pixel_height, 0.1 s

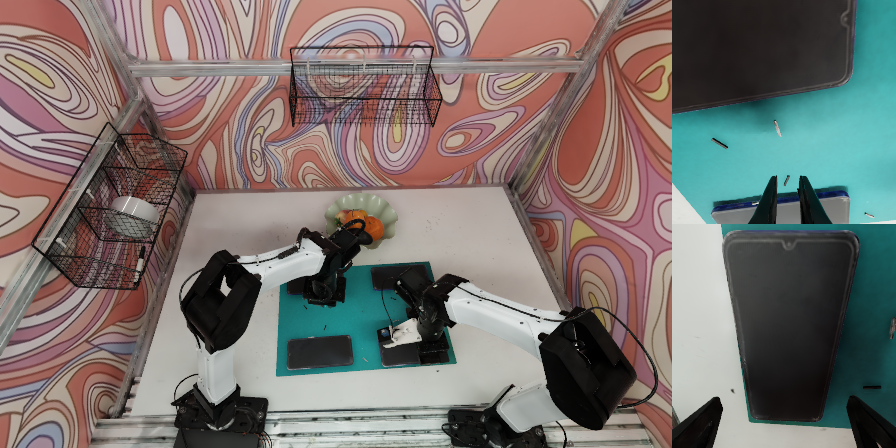R 205 839 291, 3 100 -3, -11 3 99, 91. L -34 836 396, 1 100 -1, 100 -1 -10, 16. Camera 888, -1 78 62, 100 1 0

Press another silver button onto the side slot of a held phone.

R418342048501502501501 L326300040499472502499
